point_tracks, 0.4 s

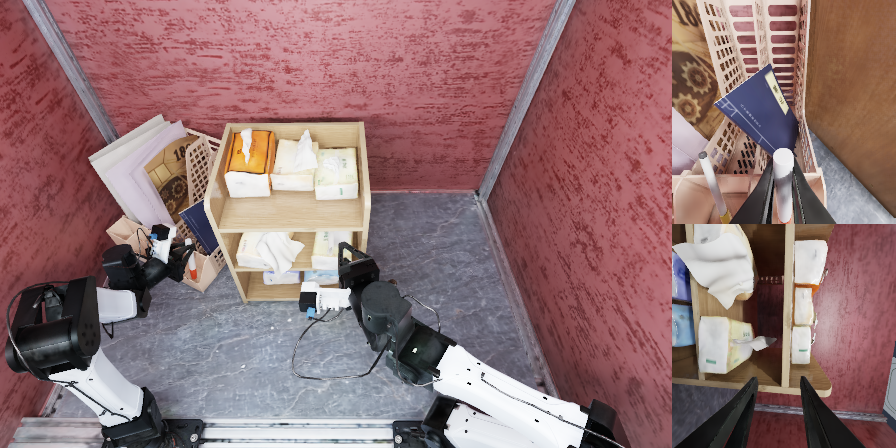R 17 63 713, -35 -66 66, -4 -70 -72, 48. L -391 61 962, 44 -49 75, 89 35 -29, 17. Camera 905, 0 -64 -77
0: (369.5, 305.2, 0.634)
1: (345.0, 266.4, 0.738)
2: (344.1, 244.4, 0.689)
10: (151.6, 273.6, 0.872)
11: (194.2, 249.4, 0.957)
12: (183.6, 244.3, 0.968)

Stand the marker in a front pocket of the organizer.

0: (369.5, 305.2, 0.634)
1: (345.0, 266.5, 0.738)
2: (344.1, 244.2, 0.688)
10: (151.6, 274.8, 0.872)
11: (193.8, 250.4, 0.957)
12: (184.7, 245.9, 0.967)
